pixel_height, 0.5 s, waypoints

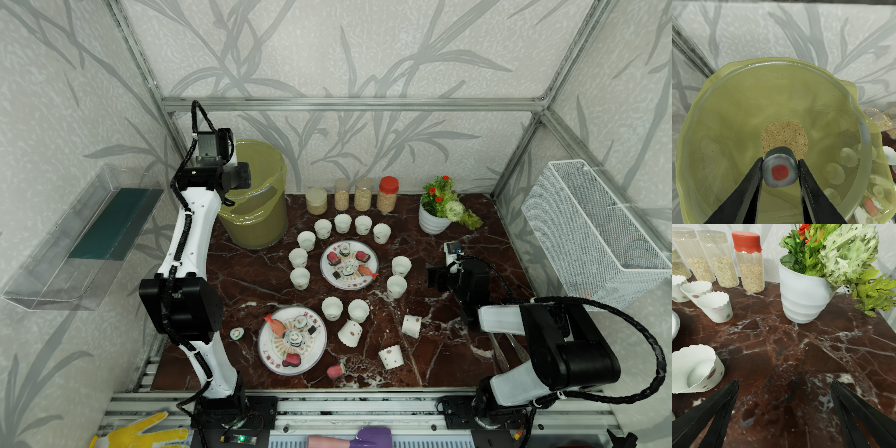R 328 805 497, -7 46 88, 99 -9 13, 94. L -273 563 635, -6 63 78, 100 1 8, 33. Camera 875, 0 77 63, 100 0 0

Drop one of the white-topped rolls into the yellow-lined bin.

R444264070 L237168332508504500496
